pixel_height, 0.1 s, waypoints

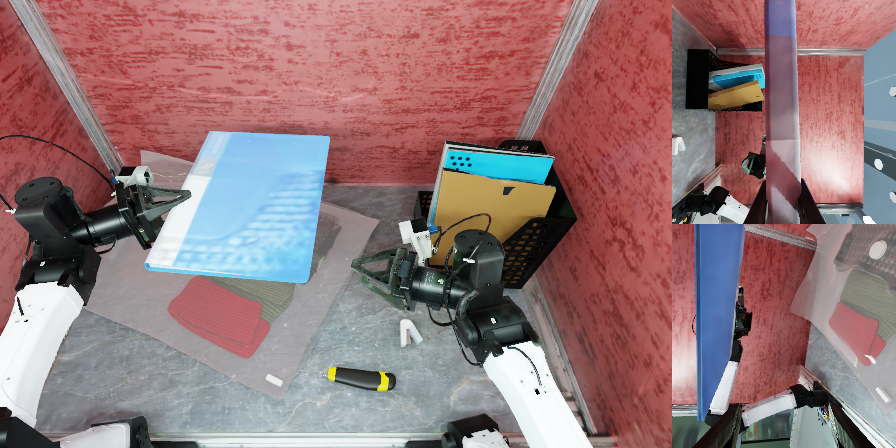R 50 556 355, -92 20 35, 26 95 14, 56. L -248 481 447, 90 0 44, -1 -100 1, 20. Camera 872, 0 77 64, 100 -1 0

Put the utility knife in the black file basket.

R358297257514492465501 L156193401503485501489
